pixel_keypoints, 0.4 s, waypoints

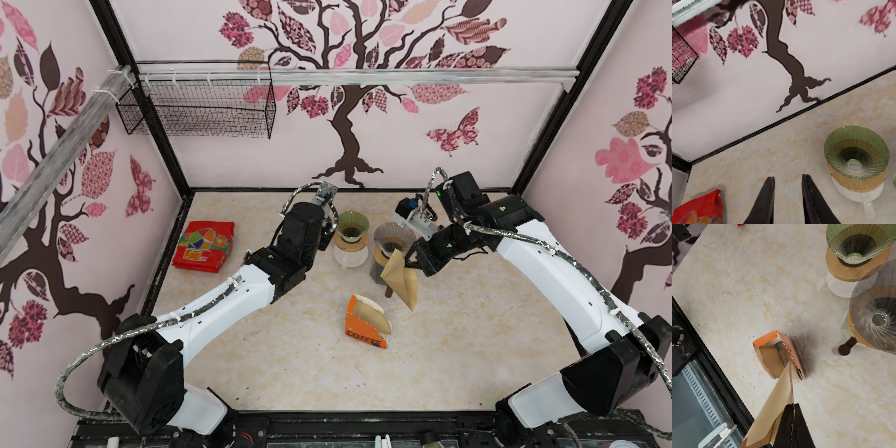R 153 80 752, -55 41 73, 64 -36 68, 1. L -47 -30 817, 12 -52 85, 90 41 12, 18. Camera 885, 0 -65 -76

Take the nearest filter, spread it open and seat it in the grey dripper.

R622514510574536519577535511 L470524500486485500473477501
